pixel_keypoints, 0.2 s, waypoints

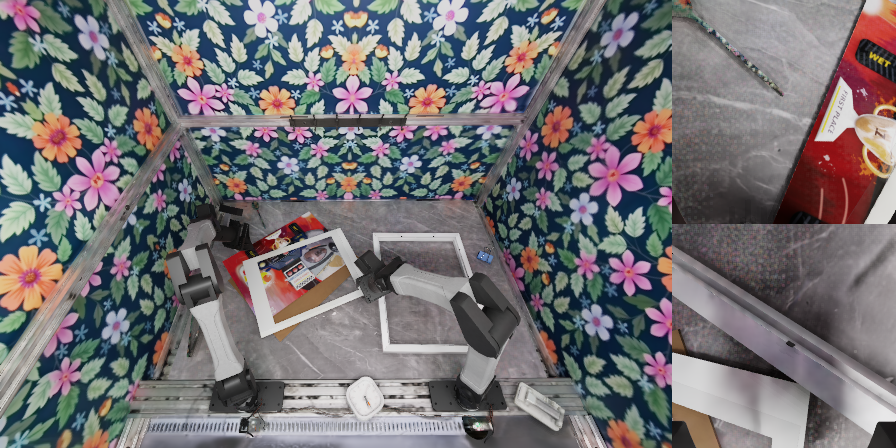R 85 231 935, -4 29 96, 44 86 -24, 36. L -349 88 1062, 44 9 89, 87 18 -45, 49. Camera 903, -1 -63 -78

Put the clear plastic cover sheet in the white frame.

R531600509522592509530617505 L387536504419540500404534506
